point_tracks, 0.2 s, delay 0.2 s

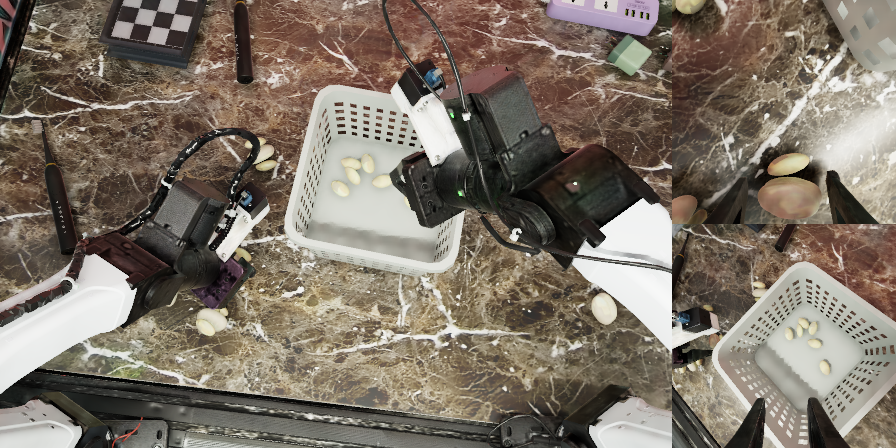R 81 -55 726, -44 -13 89, 83 -43 35, 29. L -142 49 892, 27 1 96, 75 63 -22, 54. Camera 883, -1 -33 -94
0: (480.8, 180.4, 0.619)
1: (392.6, 182.2, 0.717)
2: (428.5, 163.9, 0.735)
10: (185.9, 265.4, 0.777)
11: (249.9, 278.6, 0.884)
12: (210.1, 243.2, 0.900)

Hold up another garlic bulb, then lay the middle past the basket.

0: (480.8, 180.3, 0.619)
1: (392.5, 182.3, 0.717)
2: (428.6, 163.9, 0.735)
10: (186.1, 265.5, 0.777)
11: (248.9, 278.0, 0.885)
12: (211.1, 244.4, 0.901)
